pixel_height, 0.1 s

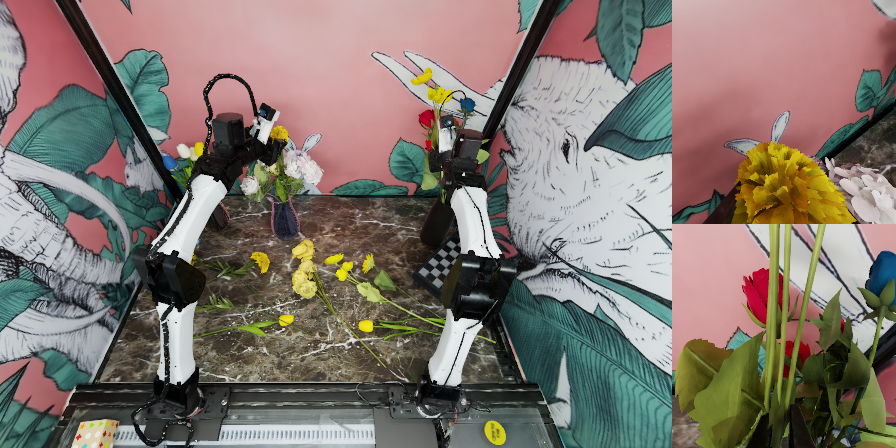R 322 518 722, 6 28 96, 97 -25 2, 11. L -158 487 711, 47 25 85, 83 21 -52, 48. Camera 882, 1 77 63, 100 -2 0

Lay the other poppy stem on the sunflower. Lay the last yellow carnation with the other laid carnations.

R446137410512500499496 L275129432508502495496
